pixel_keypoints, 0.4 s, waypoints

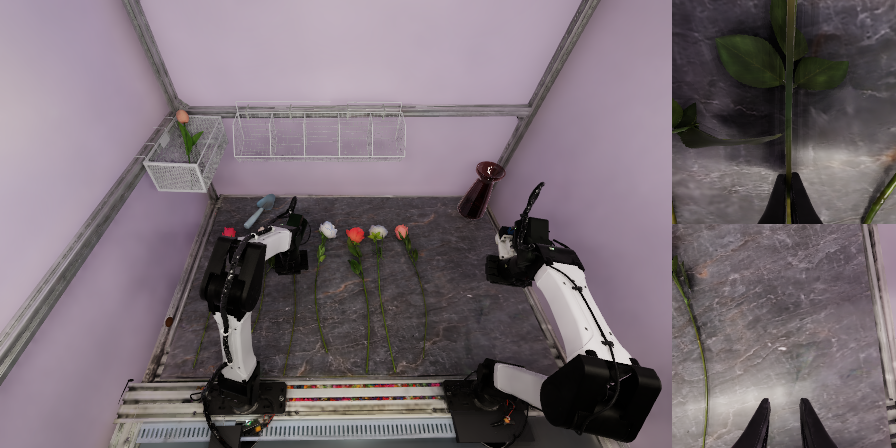R 436 140 801, 7 30 95, 99 13 -11, 24. L -142 161 976, -4 54 84, 99 -9 10, 3. Camera 866, 1 -66 -75

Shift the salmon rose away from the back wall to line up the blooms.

R679566499647574500667577499 L456551503461575501457575502
